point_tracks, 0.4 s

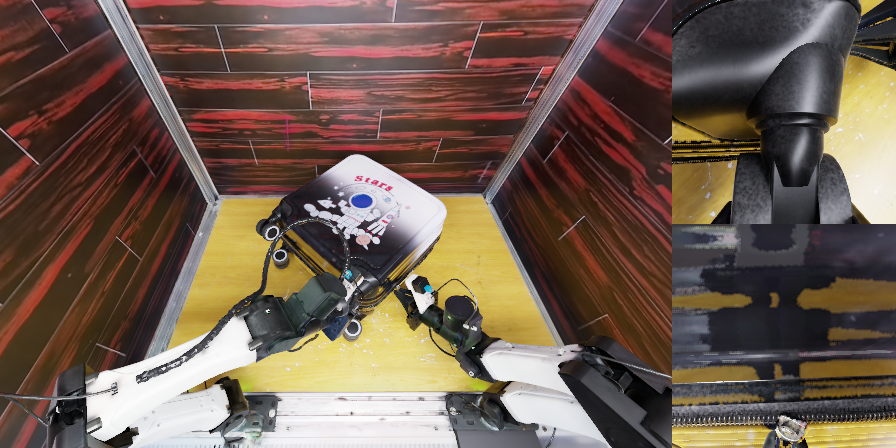R 174 190 730, -62 -38 69, 76 -51 41, 8. L 16 193 624, 47 10 87, 70 56 -44, 54. Camera 797, -1 -63 -78
0: (437.4, 319.8, 0.647)
1: (395.6, 295.8, 0.724)
2: (402.3, 289.6, 0.735)
10: (315.3, 316.0, 0.519)
11: (354.4, 316.7, 0.607)
12: (332.0, 294.9, 0.640)

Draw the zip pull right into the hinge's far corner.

0: (454.2, 297.7, 0.683)
1: (410.8, 278.6, 0.751)
2: (415.3, 273.1, 0.762)
10: (315.3, 316.0, 0.519)
11: (347.9, 310.5, 0.617)
12: (337.9, 300.7, 0.631)
